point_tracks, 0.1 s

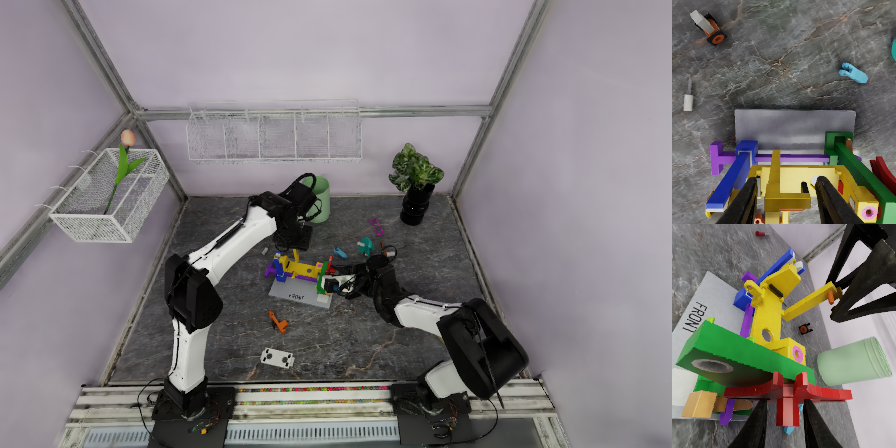R -5 143 859, -75 -20 63, 14 -98 -14, 29. L -114 63 872, 7 40 91, 98 16 -14, 40. Camera 878, 0 -63 -77
0: (367.3, 284.9, 0.783)
1: (333.3, 279.4, 0.862)
2: (335.6, 263.8, 0.855)
10: (290.2, 229.6, 0.763)
11: (308.0, 246.4, 0.868)
12: (289.2, 243.0, 0.877)

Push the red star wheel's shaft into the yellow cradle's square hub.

0: (371.6, 287.1, 0.779)
1: (337.0, 282.0, 0.858)
2: (339.2, 266.3, 0.852)
10: (289.3, 228.7, 0.751)
11: (307.5, 246.2, 0.856)
12: (288.1, 242.4, 0.865)
